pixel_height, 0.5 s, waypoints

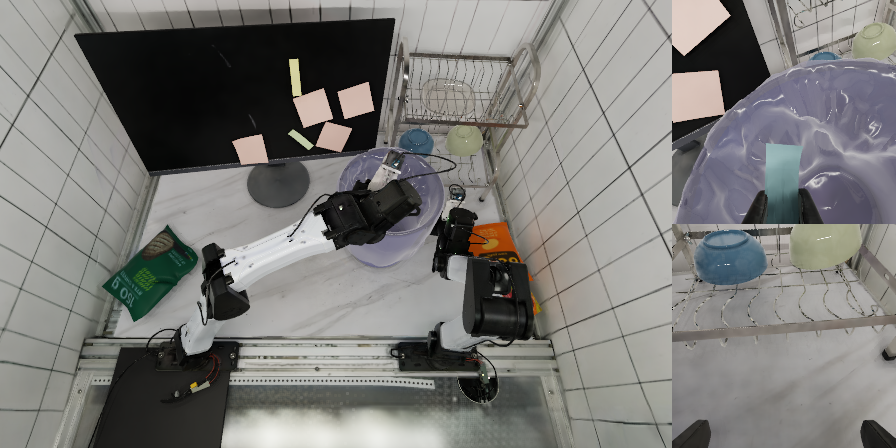R 315 870 527, 13 42 90, 99 1 -15, 93. L 93 659 461, 16 49 86, 93 23 -30, 17. Camera 955, 0 88 48, 100 0 0

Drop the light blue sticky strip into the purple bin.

R445210085 L392187309501504485527
